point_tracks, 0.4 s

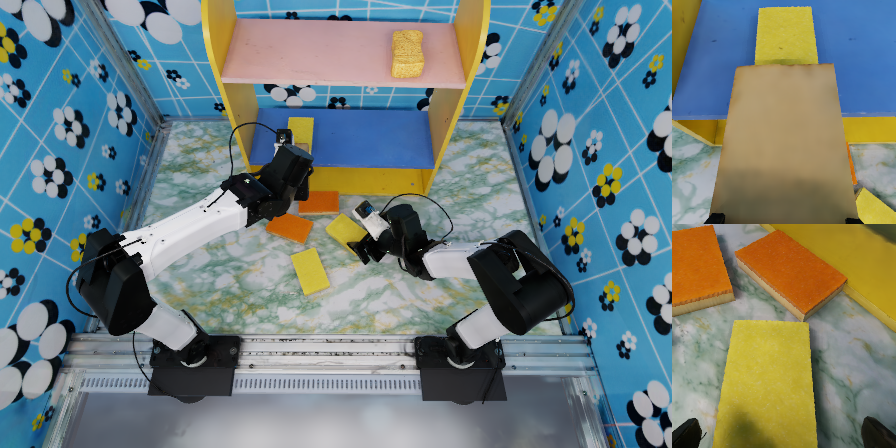R 69 23 954, -57 -18 80, 67 -66 33, 93. L -107 -112 852, 3 -36 93, 100 5 -1, 56. Camera 899, 0 -49 -87
0: (394.5, 243.0, 0.858)
1: (348.1, 247.5, 0.936)
2: (376.2, 218.5, 0.973)
10: (281.6, 189.8, 0.740)
11: (306.6, 176.8, 0.851)
12: (274.1, 175.3, 0.852)

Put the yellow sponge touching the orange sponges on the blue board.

0: (384.5, 244.3, 0.886)
1: (341.7, 251.8, 0.966)
2: (369.4, 224.2, 1.007)
10: (289.3, 158.5, 0.790)
11: (310.1, 149.1, 0.900)
12: (284.8, 147.7, 0.902)
